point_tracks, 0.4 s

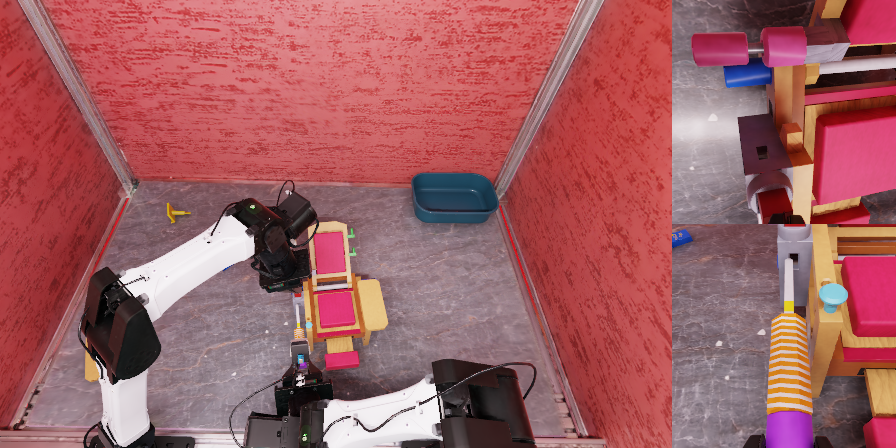R -68 283 767, -13 -36 92, 99 -9 11, 20. L -82 137 821, 22 59 77, 97 -23 -10, 0. Camera 872, 2 -63 -78
0: (305.6, 415.5, 0.656)
1: (292.0, 367.4, 0.765)
2: (311.9, 364.8, 0.769)
10: (278.4, 258.7, 0.729)
11: (301.9, 287.2, 0.820)
12: (293.0, 289.2, 0.822)

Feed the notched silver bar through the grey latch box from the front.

0: (304.9, 412.9, 0.658)
1: (295.0, 364.8, 0.768)
2: (308.9, 363.2, 0.771)
10: (278.6, 259.1, 0.730)
11: (301.6, 287.7, 0.822)
12: (292.6, 289.7, 0.824)
